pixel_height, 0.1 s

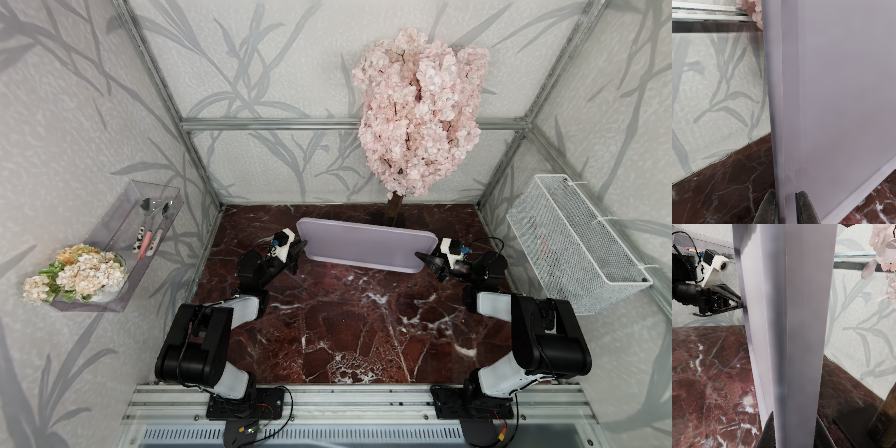R 242 673 450, -89 -4 45, 45 -16 88, 12. L -107 680 492, 66 -1 75, 75 7 -66, 12. Camera 890, 0 77 64, 100 1 0

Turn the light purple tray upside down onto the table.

R423247239514499499488 L302238232514498500522
